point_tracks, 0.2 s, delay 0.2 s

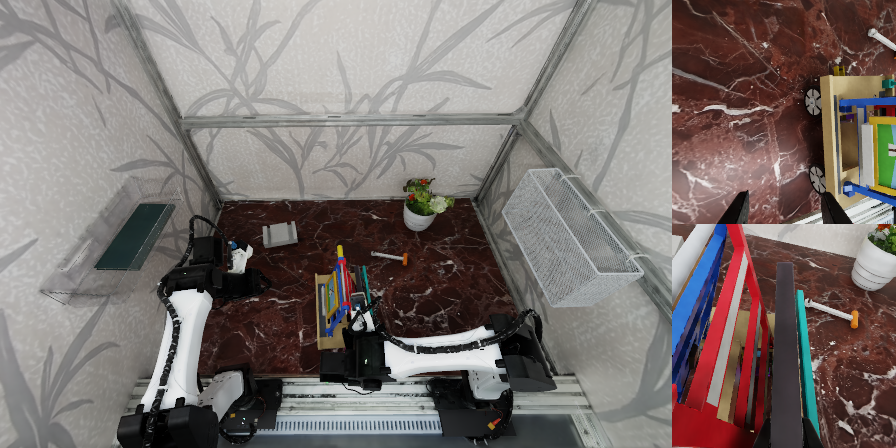R 73 239 726, 4 -37 93, 98 -18 -11, 14. L -203 169 747, 43 23 87, 88 -30 -36, 41. Camera 888, -1 -64 -77
0: (366.4, 350.6, 0.614)
1: (357.1, 315.5, 0.728)
2: (370.0, 313.7, 0.724)
10: (227.0, 284.6, 0.642)
11: (270.4, 283.8, 0.736)
12: (252.7, 288.6, 0.758)

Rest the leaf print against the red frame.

0: (366.2, 350.7, 0.614)
1: (354.1, 316.1, 0.729)
2: (372.6, 313.5, 0.723)
10: (227.0, 284.5, 0.642)
11: (270.4, 283.8, 0.736)
12: (252.6, 288.6, 0.758)
